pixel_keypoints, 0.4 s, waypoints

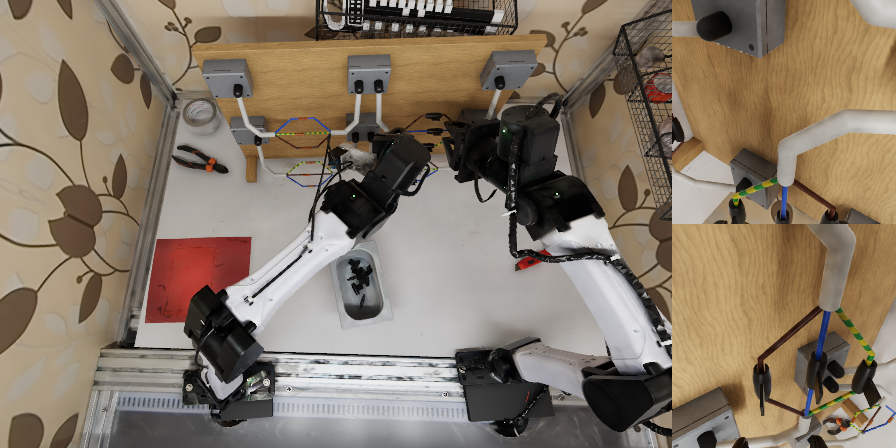R 209 -166 665, -34 -57 75, 3 79 61, 27. L 119 -154 692, 28 -63 72, -6 -76 -64, 46. Camera 886, -1 -32 -95

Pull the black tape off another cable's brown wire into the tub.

R655398495614333487609374495 L549431497560359502557401497
